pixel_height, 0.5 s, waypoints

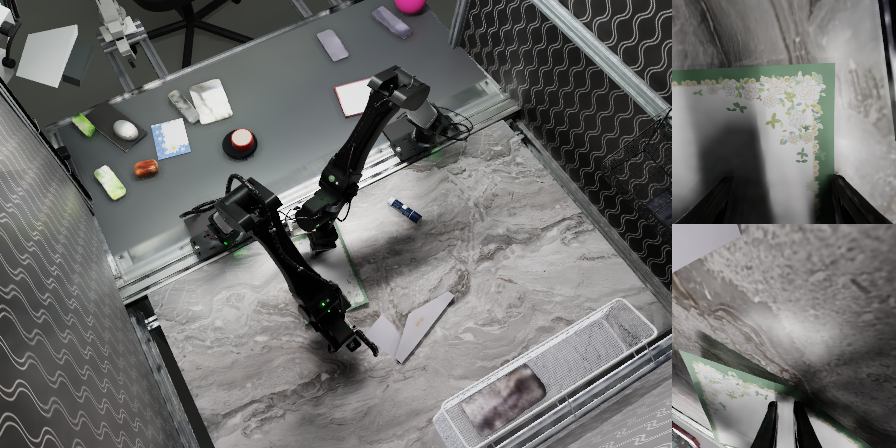R -9 1378 477, 23 91 34, -77 38 -51, 12. L -72 1379 652, -34 92 -19, -35 6 93, 70. Camera 1390, 0 89 46, 100 0 0

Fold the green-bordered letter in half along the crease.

R335308000501499502499 L312240040495498497501
